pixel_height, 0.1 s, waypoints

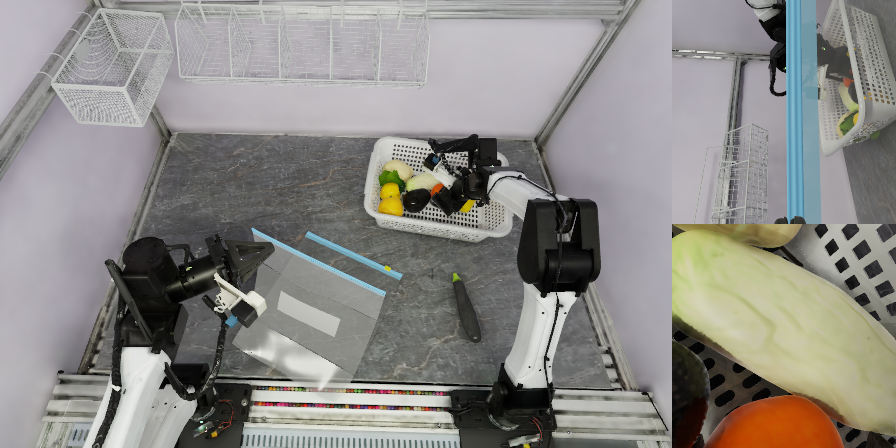R 286 810 601, -26 83 49, 66 -22 72, 74. L -124 579 308, 88 8 47, -4 99 -9, 3. Camera 845, 0 85 53, 100 0 0

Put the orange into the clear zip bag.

R441197026498500500501 L266249267499500500497
